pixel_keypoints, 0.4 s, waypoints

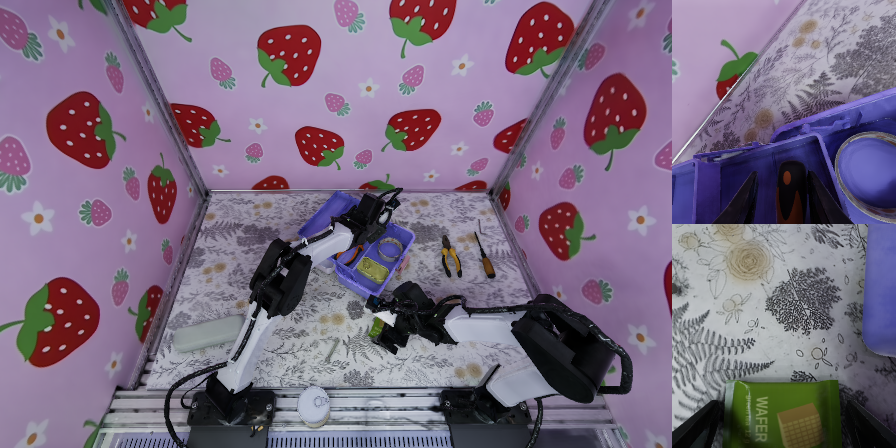R 131 291 876, -50 33 80, 44 -70 57, 91. L 126 -6 1002, 35 -12 93, 62 77 -14, 38. Camera 877, 0 -63 -78

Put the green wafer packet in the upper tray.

R575647500538677503551629497 L529504500545509499532486501
